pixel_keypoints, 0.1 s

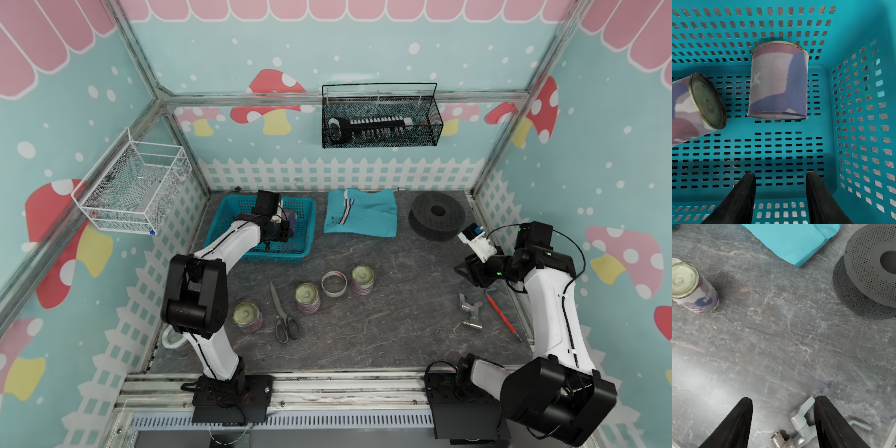R 350 112 771, -37 9 93, 81 -45 37, 41. L -191 27 945, 5 10 99, 100 6 -5, 38. Camera 881, 1 -62 -79

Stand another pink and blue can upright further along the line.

R668565500619571498636552502 L433506528454507524435504525
